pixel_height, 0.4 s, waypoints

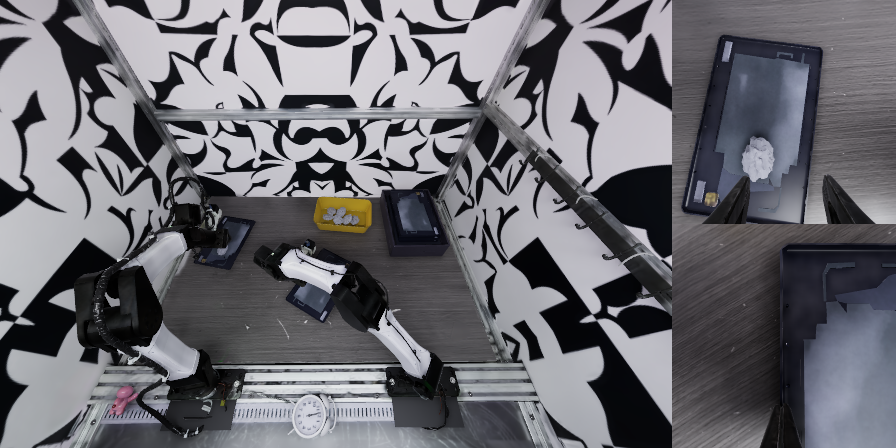R -113 763 379, 22 88 42, 87 1 -49, 2. L -421 699 482, 3 84 55, 100 0 -5, 54. Camera 801, 0 78 62, 100 -1 0

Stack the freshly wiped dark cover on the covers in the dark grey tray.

R306263105501499496498 L222238102500500500501
